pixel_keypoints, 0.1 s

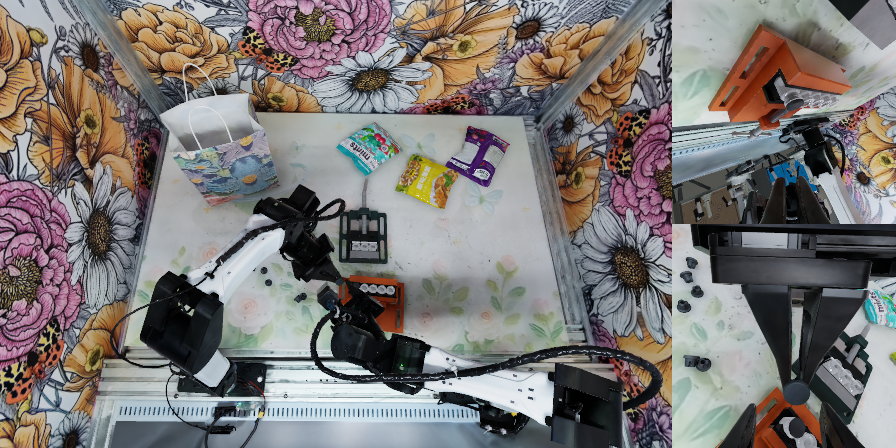R 15 149 777, -37 -53 76, 72 -68 -13, 41. L -2 119 797, 62 60 50, 75 -65 -14, 9. Camera 912, 1 -35 -94

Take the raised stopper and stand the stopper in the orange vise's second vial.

R530661499496613499518583497 L464533500503573501496583499
